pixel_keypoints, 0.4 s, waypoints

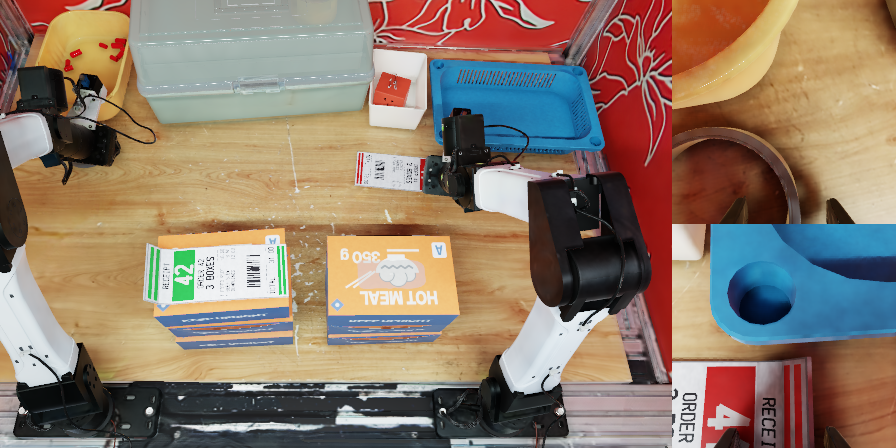R 200 -91 1000, 2 -14 99, 100 9 -1, 41. L -426 -140 994, 3 -4 100, 99 14 -2, 39. Camera 852, 5 -47 -88

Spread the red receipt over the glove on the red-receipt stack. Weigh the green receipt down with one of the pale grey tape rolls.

R622431501602423501613425501 L239379505277390505267388504
